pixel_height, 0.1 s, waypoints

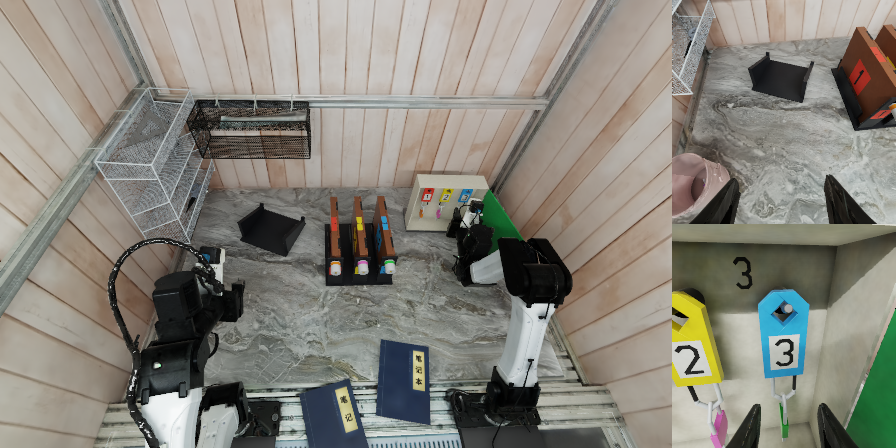R 421 760 658, 17 5 98, 98 -1 -17, 41. L -226 614 320, 5 57 82, 100 0 -6, 60. Camera 878, 1 78 62, 100 -1 0

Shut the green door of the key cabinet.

R466210146508498499499 L227284264500500499500
